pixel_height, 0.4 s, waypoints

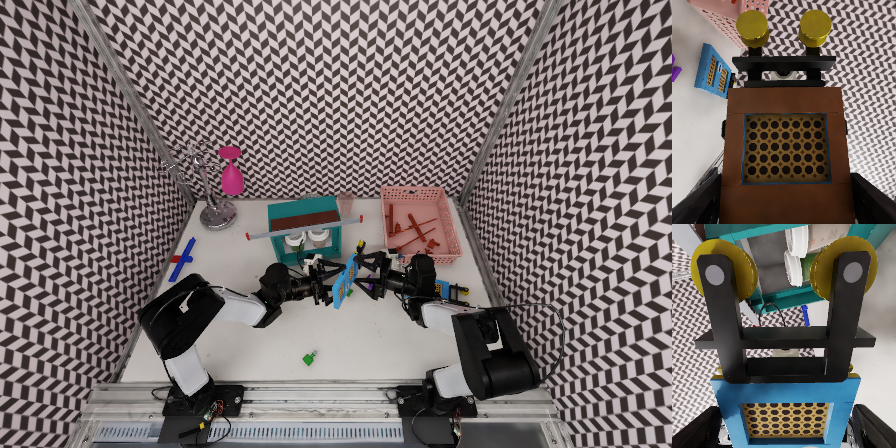R 54 712 416, -92 12 38, 3 98 -21, 90. L 10 709 388, 97 1 24, -4 -98 20, 86. Camera 878, -1 77 64, 100 1 0

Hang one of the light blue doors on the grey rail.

R355269166500500500501 L343279168500501500459
